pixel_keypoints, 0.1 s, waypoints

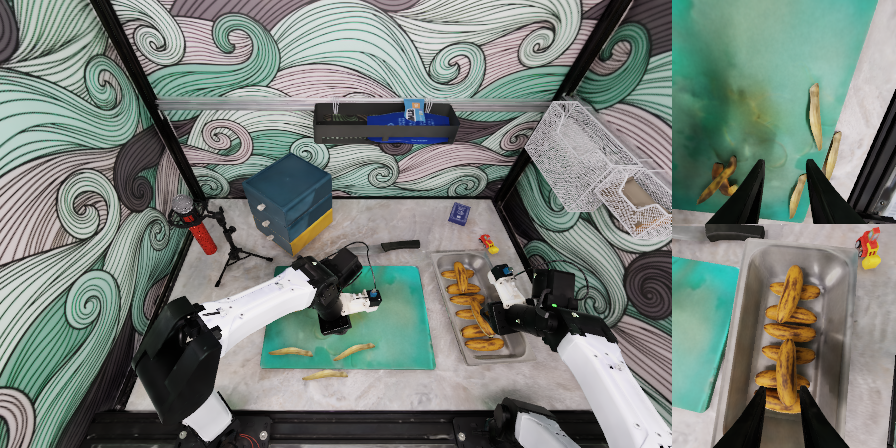R 386 218 721, -11 17 98, 98 -13 13, 36. L 9 245 720, 23 62 75, 20 72 -66, 41. Camera 799, 0 -65 -76

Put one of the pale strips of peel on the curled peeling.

R690642500643634500665627501 L500624485509675488501635492
